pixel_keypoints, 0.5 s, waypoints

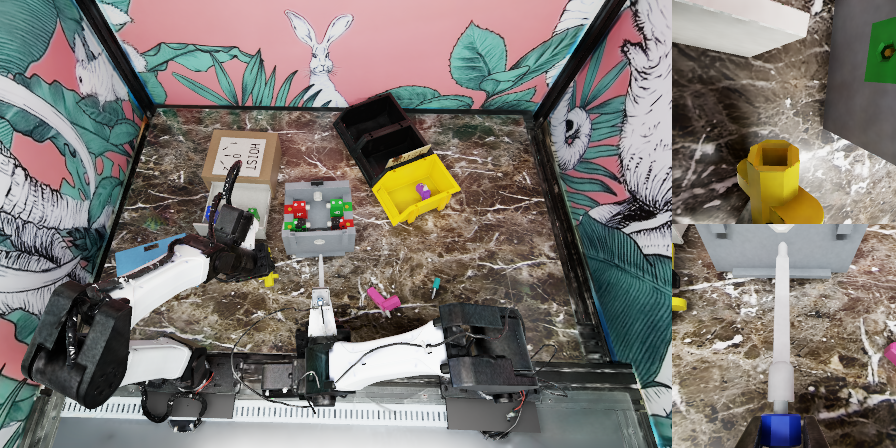R -27 195 805, -4 -37 93, 100 -5 3, 21. L -161 100 903, 35 22 91, 92 -24 -29, 20. Camera 875, 0 -47 -88

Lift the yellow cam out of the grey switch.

R487700501482641501492640500 L401555501442562498422568503
